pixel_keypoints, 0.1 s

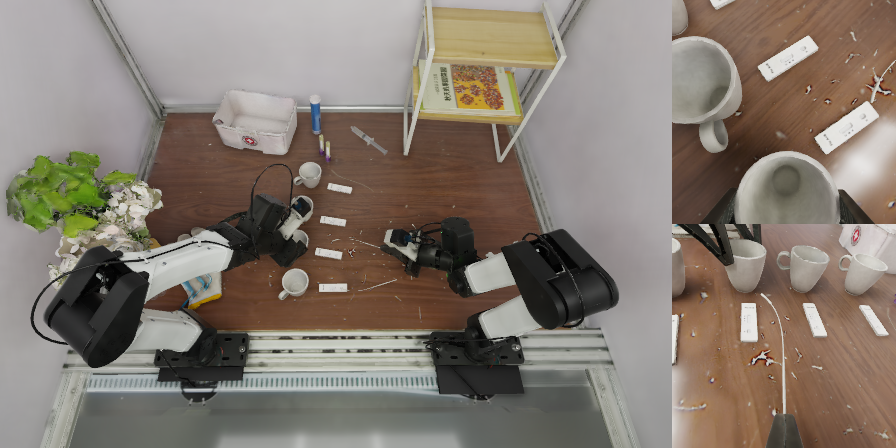R 123 60 902, -83 -12 54, 31 -91 27, 1. L -102 44 901, 40 5 92, 70 63 -34, 62. Camera 874, 1 -48 -88

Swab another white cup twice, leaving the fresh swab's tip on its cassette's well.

R597550500548540494550533492 L431526500469542501449512499
